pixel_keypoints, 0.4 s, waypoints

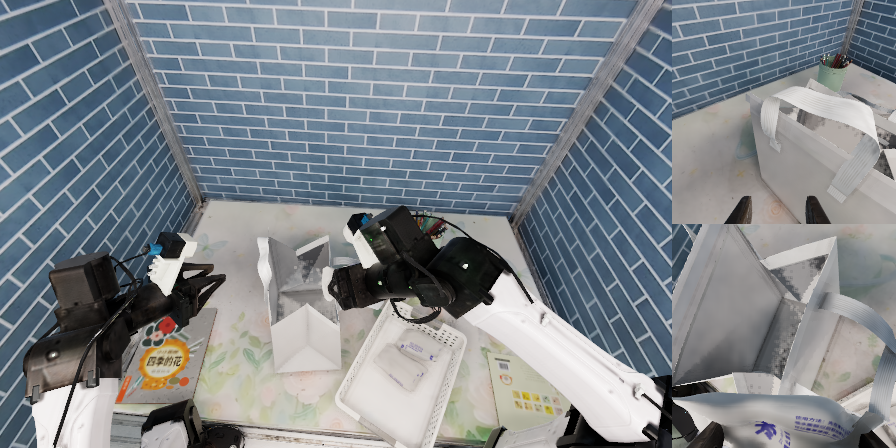R 27 112 582, -49 23 84, 84 -14 53, 74. L -225 93 569, 60 -28 75, 77 47 -44, 33. Camera 816, 1 -68 -73

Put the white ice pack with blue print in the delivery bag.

R533551498472555500513547497 L308623500387589498368564502
